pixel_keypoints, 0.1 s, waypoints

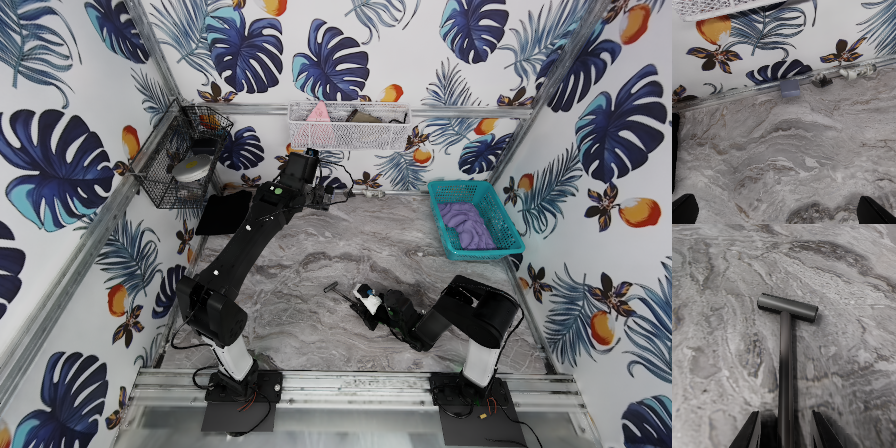R 65 258 906, -73 -11 68, 58 -64 51, 30. L -77 -96 803, 9 -21 97, 97 25 -4, 93. Camera 881, 1 -63 -78

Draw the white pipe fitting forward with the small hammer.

R550637507515630503524607508 L465457500
